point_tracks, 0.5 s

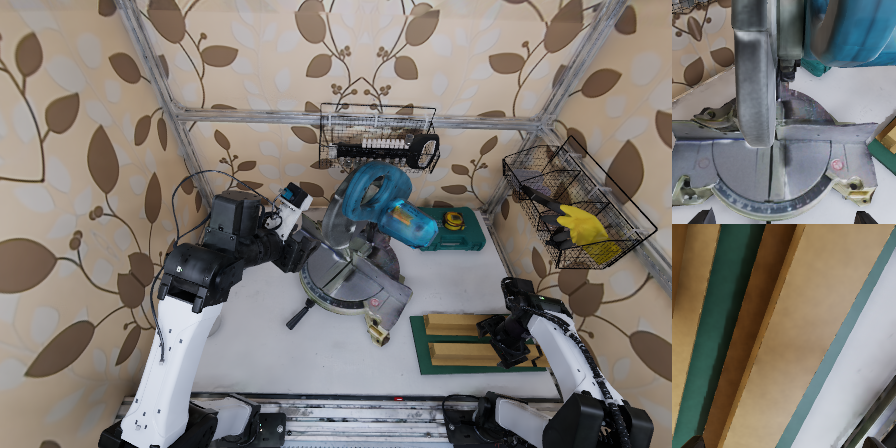R 421 339 795, -3 67 74, 34 71 -62, 74. L -66 26 598, 55 -12 83, 75 50 -43, 65. Camera 909, 2 -65 -76
0: (512.4, 331.7, 0.706)
1: (480.2, 332.8, 0.824)
2: (503.4, 366.6, 0.766)
10: (258.3, 247.4, 0.499)
11: (318.6, 247.8, 0.580)
12: (289.5, 226.2, 0.617)

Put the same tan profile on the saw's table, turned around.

0: (508.4, 334.4, 0.722)
1: (482.6, 333.3, 0.843)
2: (494.2, 368.7, 0.782)
10: (254.1, 250.3, 0.486)
11: (317.1, 249.0, 0.566)
12: (287.0, 226.2, 0.602)
